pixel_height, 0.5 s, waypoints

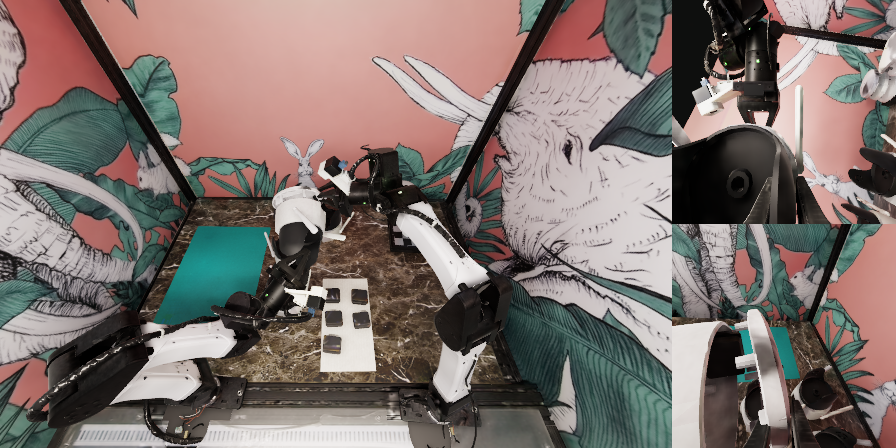R -40 446 465, -93 28 23, 18 -18 97, 14. L -68 522 330, 58 -31 75, 32 94 14, 16. Camera 795, 1 77 64, 100 -1 0

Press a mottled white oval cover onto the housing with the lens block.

R315195352502503499486 L302253278498493494484
